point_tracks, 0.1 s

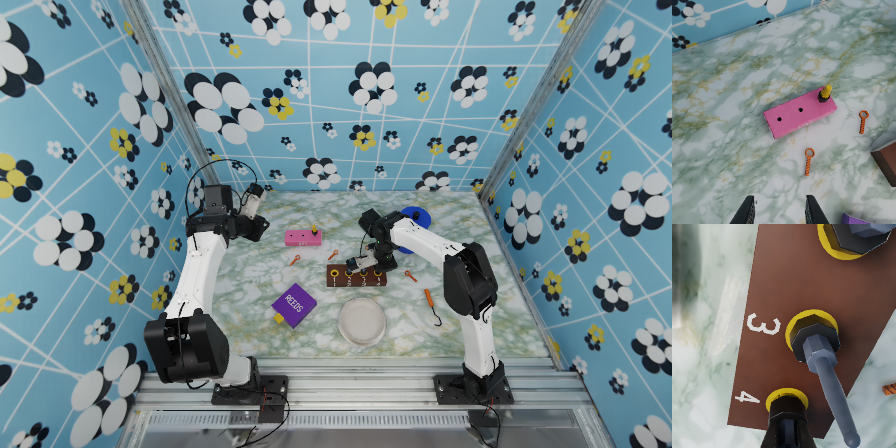R 146 151 928, 0 61 79, -26 -77 59, 11. L -220 -2 819, 31 -6 95, 90 33 -27, 30. Camera 884, -1 -62 -78
0: (383.9, 249.6, 0.832)
1: (380.8, 272.5, 0.919)
2: (377.6, 264.6, 0.937)
10: (235.9, 226.1, 0.705)
11: (269.2, 226.1, 0.812)
12: (255.4, 220.7, 0.825)

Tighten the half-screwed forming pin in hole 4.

0: (383.8, 249.8, 0.834)
1: (378.0, 272.3, 0.921)
2: (380.0, 265.4, 0.937)
10: (235.9, 226.1, 0.705)
11: (269.2, 226.2, 0.812)
12: (255.3, 220.7, 0.825)
